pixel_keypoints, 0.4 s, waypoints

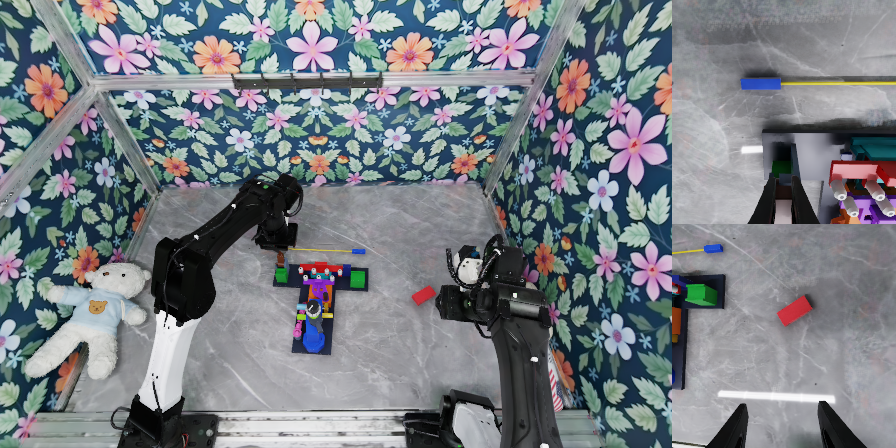R 247 172 758, -17 19 97, 98 12 15, 50. L -149 70 961, 2 54 84, 100 5 -5, 12. Camera 883, -1 -62 -78

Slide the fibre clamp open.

R645621500597616499629620501 L439504498451539498441539498
